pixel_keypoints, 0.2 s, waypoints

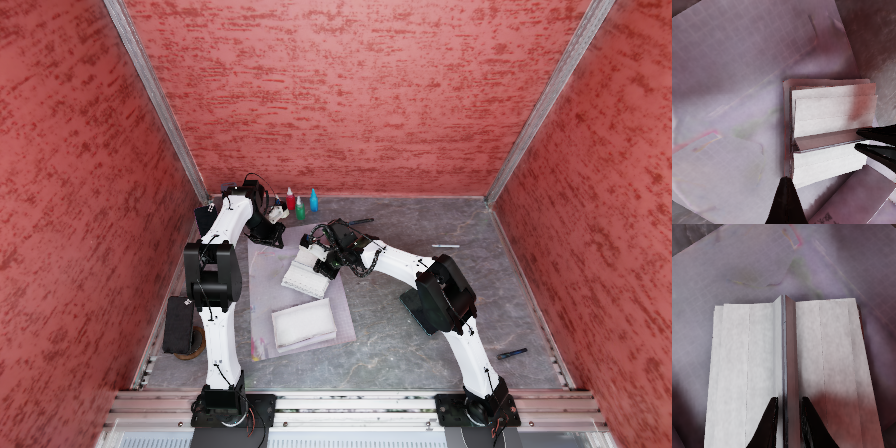R -58 138 967, -57 34 75, 39 -69 61, 14. L -178 67 963, 38 55 74, 87 6 -49, 0. Camera 891, 1 -63 -77

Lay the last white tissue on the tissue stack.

R503550498480570499484558499 L426503501
